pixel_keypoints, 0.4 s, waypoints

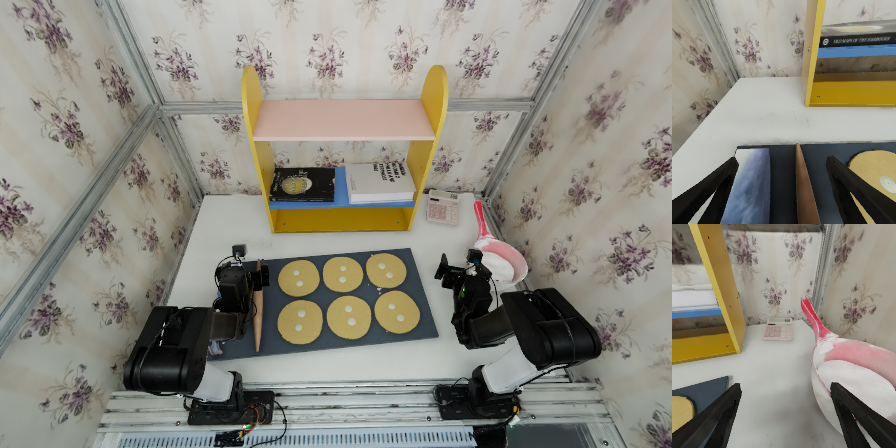R 368 108 905, 21 -64 74, 98 17 -13, 90. L -270 119 918, -14 -49 86, 99 -4 14, 90. Camera 874, 1 -65 -76

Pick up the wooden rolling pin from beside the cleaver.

L407622462424597480399601484
